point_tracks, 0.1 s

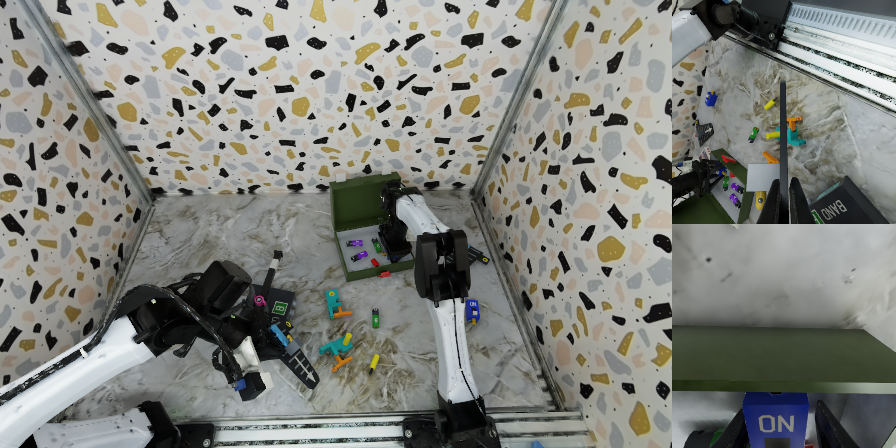R 168 91 1039, 0 64 76, 26 74 -62, 45. L -111 242 652, 66 53 54, -70 69 18, 5. Camera 884, 0 -64 -77
0: (396.7, 229.1, 0.948)
1: (387.5, 245.7, 1.060)
2: (395.2, 262.8, 1.019)
10: (225.2, 328.3, 0.587)
11: (273.2, 355.2, 0.654)
12: (282.0, 347.0, 0.650)

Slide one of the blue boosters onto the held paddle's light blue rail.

0: (397.0, 227.3, 0.941)
1: (388.7, 246.1, 1.048)
2: (394.1, 258.4, 1.020)
10: (225.1, 328.4, 0.587)
11: (274.0, 354.4, 0.654)
12: (281.0, 347.8, 0.650)
